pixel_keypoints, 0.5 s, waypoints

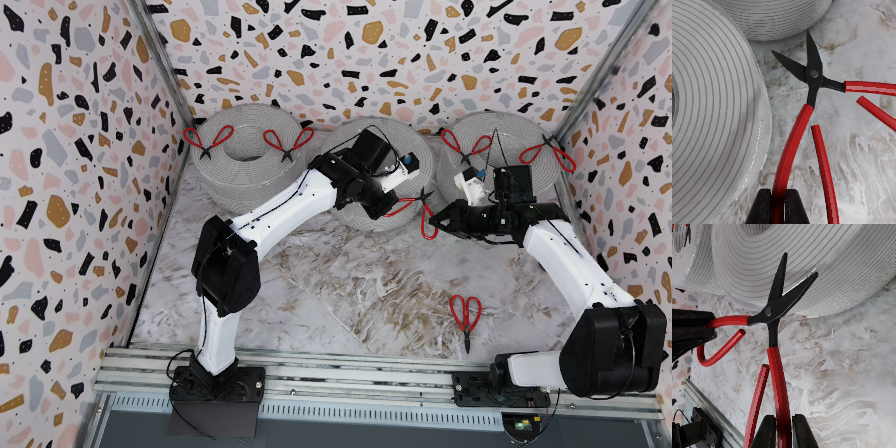R 224 -5 873, -65 2 76, 74 25 63, 8. L 120 -52 893, 54 16 83, 46 76 -45, 9. Camera 931, 0 -52 -85

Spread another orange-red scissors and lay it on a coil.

R651495499592492486608503511 L527448503555472505550462501
